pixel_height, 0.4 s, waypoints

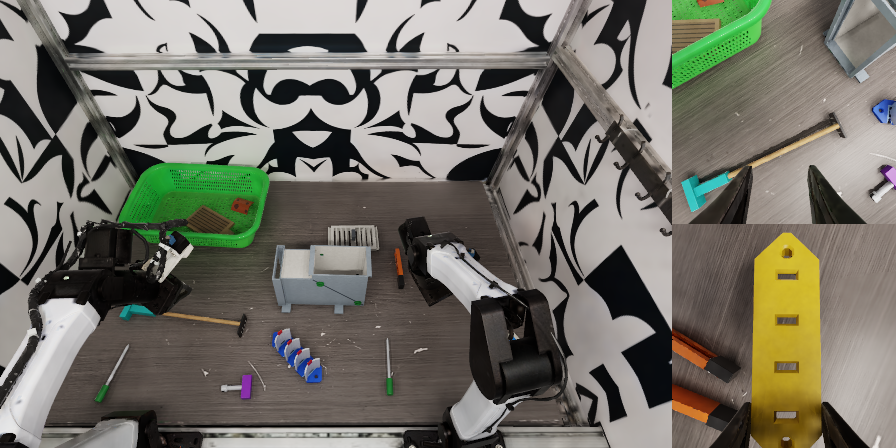R 245 805 438, 35 91 20, 38 6 -92, 46. L -322 707 385, 28 83 48, 83 4 -56, 39. Camera 884, 1 79 62, 100 -1 0

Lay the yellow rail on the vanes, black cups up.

R419275143505499530454 L204282180522521494499
